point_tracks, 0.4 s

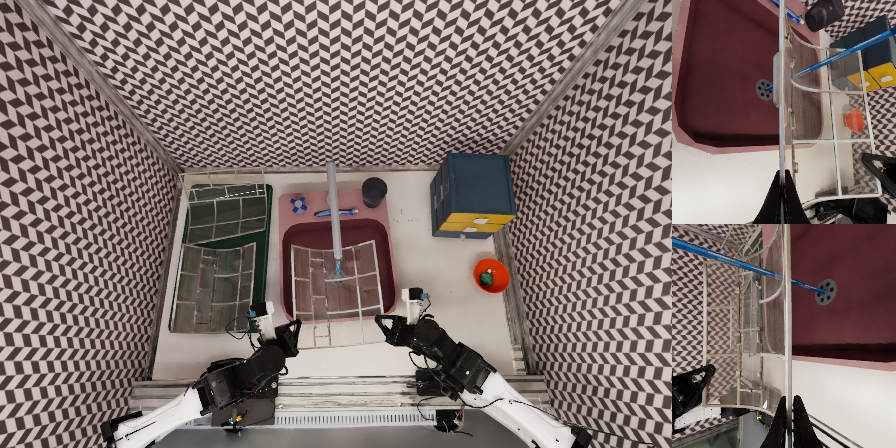R 114 250 912, -71 -22 67, 62 26 74, 2. L -100 256 891, 48 -41 78, 73 -30 -61, 0. Camera 1150, 0 -35 -94
0: (419.4, 339.9, 0.832)
1: (377.3, 319.3, 0.904)
2: (381.8, 319.8, 0.920)
10: (267.2, 357.1, 0.798)
11: (299.6, 323.5, 0.885)
12: (294.3, 324.5, 0.897)

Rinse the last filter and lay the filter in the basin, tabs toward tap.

0: (419.7, 346.8, 0.833)
1: (377.9, 325.9, 0.907)
2: (381.8, 326.4, 0.921)
10: (268.1, 364.9, 0.794)
11: (299.8, 331.0, 0.884)
12: (294.5, 332.1, 0.896)
